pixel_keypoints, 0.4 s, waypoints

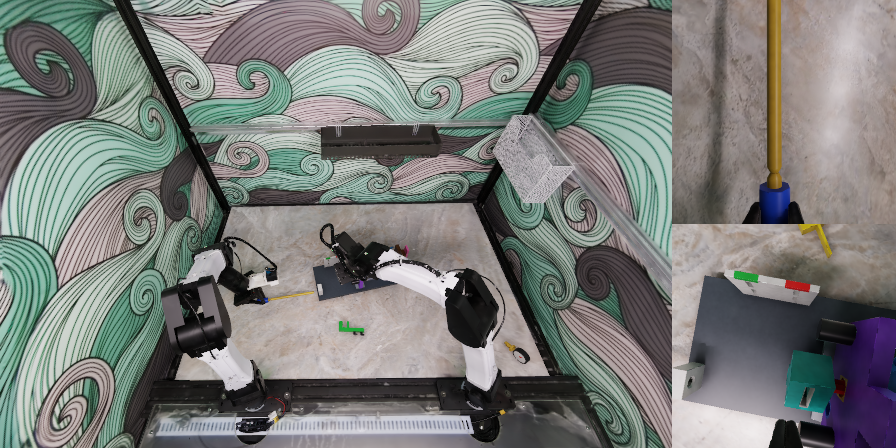R 36 157 901, -18 27 95, 92 -31 26, 0. L -241 245 881, 48 61 63, 19 63 -75, 16. Camera 905, -2 -64 -77

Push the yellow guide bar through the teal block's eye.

R521565505510572506515569505 L401587526428614531428607517
